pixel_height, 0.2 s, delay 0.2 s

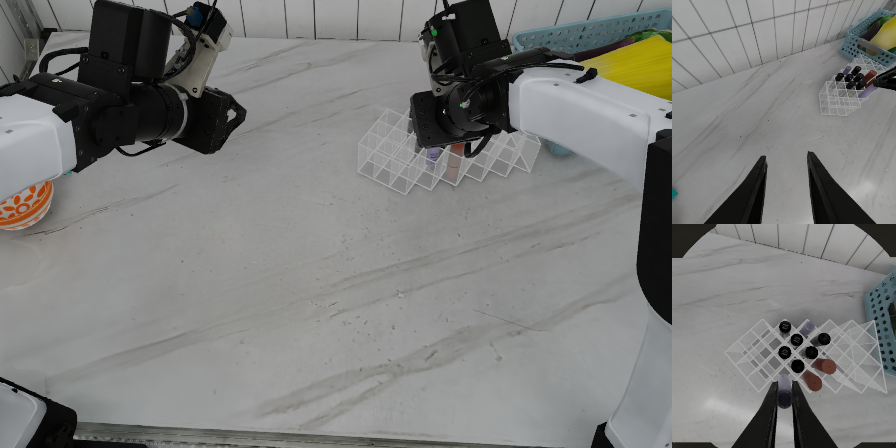R 130 605 582, -12 80 58, 98 -1 22, 17. L -143 538 542, 37 65 66, 88 -1 -47, 41. Camera 728, -1 82 57, 100 1 0

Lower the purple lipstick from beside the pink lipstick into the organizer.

R434137096502500500493 L222111191500500500501
